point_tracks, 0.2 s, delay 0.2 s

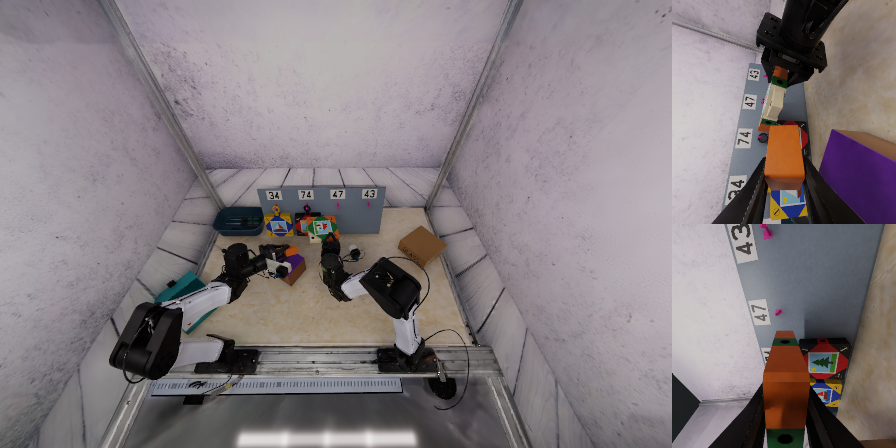R -25 57 897, -4 -75 66, -12 66 74, 30. L -190 103 840, 74 -33 59, 2 88 47, 29. Camera 893, 0 -66 -75
0: (330.8, 263.5, 0.817)
1: (330.6, 234.1, 0.878)
2: (329.4, 241.7, 0.915)
10: (256.3, 264.6, 0.769)
11: (287.1, 256.2, 0.851)
12: (285.4, 245.4, 0.828)

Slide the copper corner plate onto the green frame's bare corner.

0: (330.8, 263.5, 0.817)
1: (330.3, 236.5, 0.889)
2: (329.8, 239.5, 0.904)
10: (270.6, 257.6, 0.793)
11: (301.6, 250.1, 0.858)
12: (301.7, 243.5, 0.827)
